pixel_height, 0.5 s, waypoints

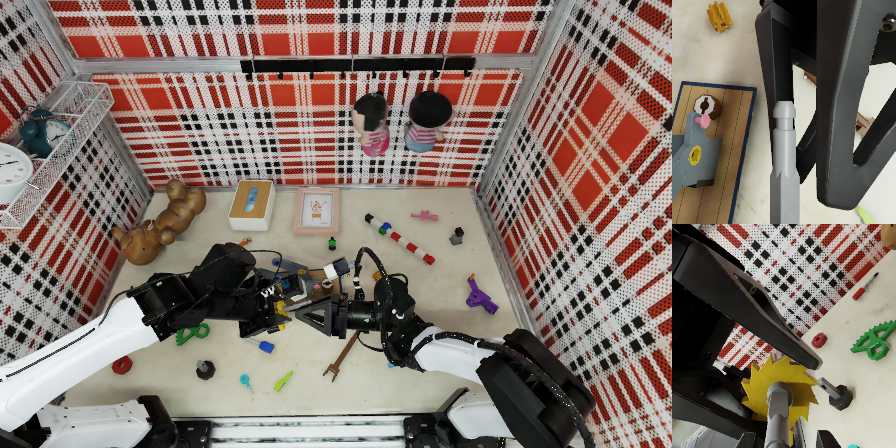R -69 667 323, -100 4 7, 7 72 69, 27. L -110 659 326, 58 76 28, 23 18 -96, 40. Camera 879, 0 77 64, 100 1 0

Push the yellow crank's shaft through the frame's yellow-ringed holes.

R295306223504503503499 L283310220500500500460
